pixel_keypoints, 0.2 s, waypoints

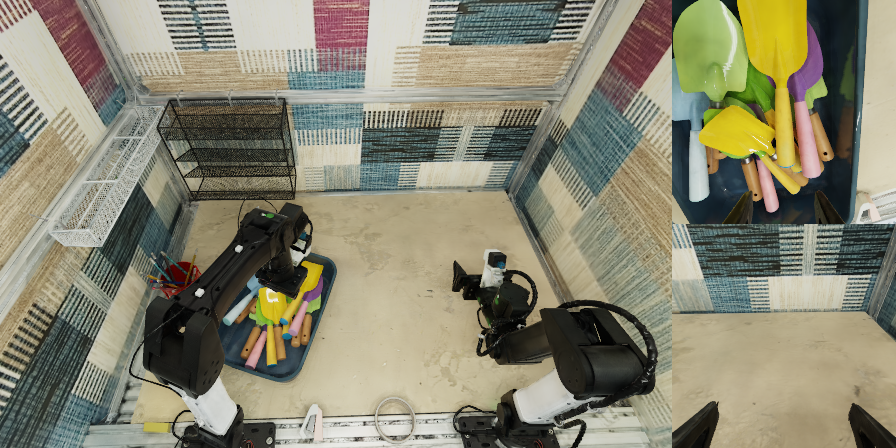R 367 110 903, -3 -64 77, 100 -1 4, 94. L -118 160 812, 2 64 77, 90 33 -29, 44. Camera 876, -1 -64 -77

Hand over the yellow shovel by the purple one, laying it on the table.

L443560496460609496439595493
